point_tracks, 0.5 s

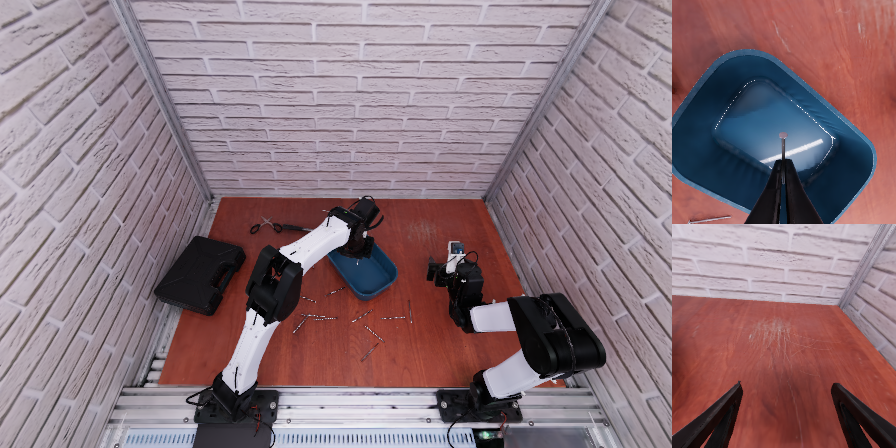R 353 117 934, 8 -49 87, 100 -1 -10, 89. L 74 96 942, 19 41 89, 95 16 -28, 2. Camera 882, 1 -64 -77
0: (457.2, 286.0, 0.830)
1: (429.1, 260.8, 0.939)
2: (464.3, 260.7, 0.929)
10: (353.7, 240.3, 0.835)
11: (362.3, 254.5, 0.939)
12: (355.6, 253.1, 0.945)

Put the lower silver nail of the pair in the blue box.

10: (352.5, 237.8, 0.826)
11: (361.1, 251.6, 0.931)
12: (355.0, 250.5, 0.936)
